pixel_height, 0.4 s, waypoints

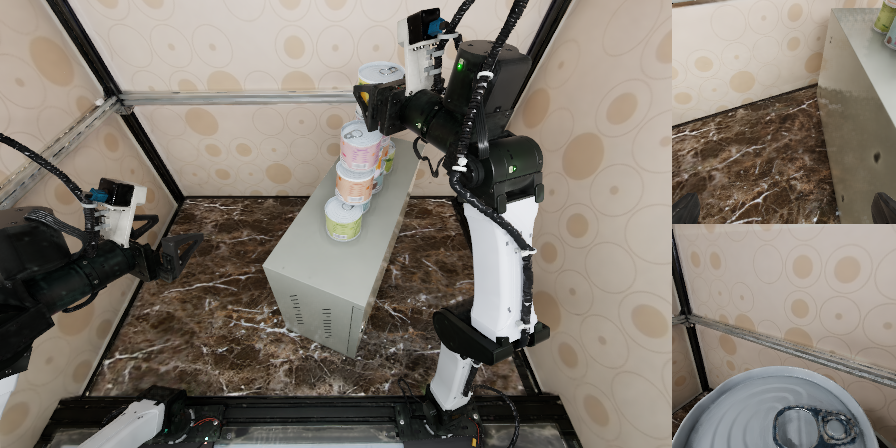R 72 196 462, -51 1 86, 86 0 51, 75. L -285 371 297, 37 38 85, 92 0 -40, 97. Camera 799, 0 77 64, 100 0 0

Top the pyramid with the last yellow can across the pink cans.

R377090596498499499483 L173230428500500500501
